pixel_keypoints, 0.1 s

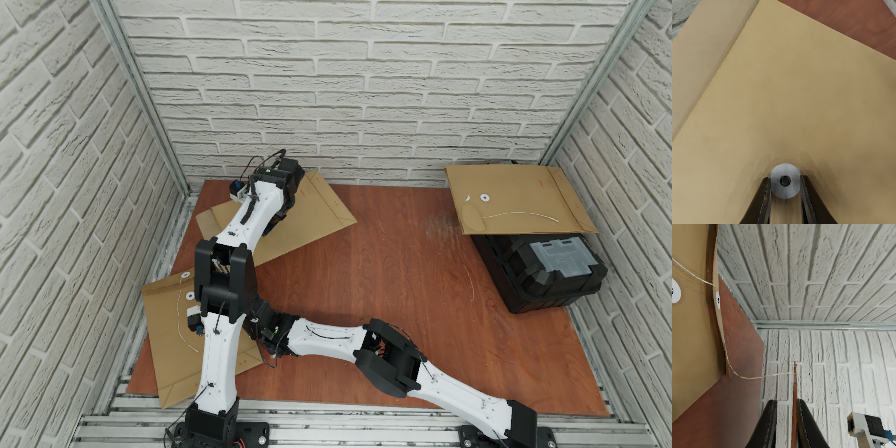R -294 133 888, -68 -54 50, -3 -66 -75, 16. L -212 1 968, -49 31 81, 50 -66 56, 22. Camera 889, 1 -63 -78

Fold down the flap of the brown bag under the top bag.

R412630525389589526386580534 L438479500424498494420505507
